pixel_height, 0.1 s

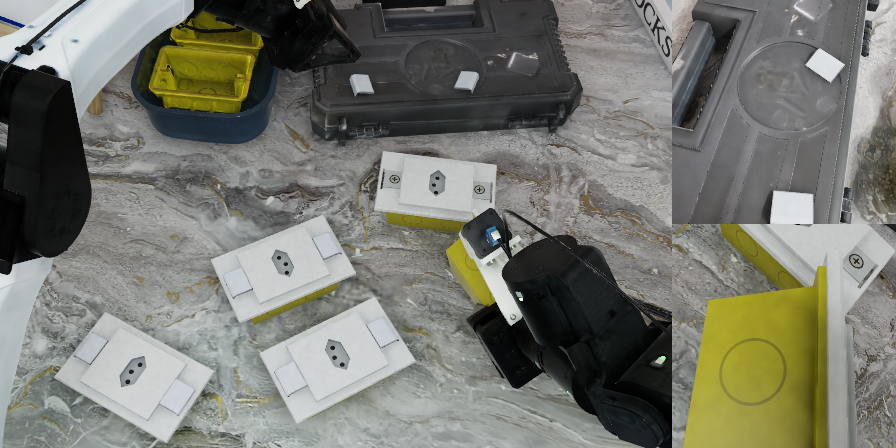R 169 676 347, -17 70 70, 83 -28 48, 52. L 11 610 621, 73 65 22, 29 0 -96, 39. Camera 746, 1 84 54, 100 -1 0

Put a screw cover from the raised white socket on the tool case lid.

R508267111505496498460 L342039136500500500501
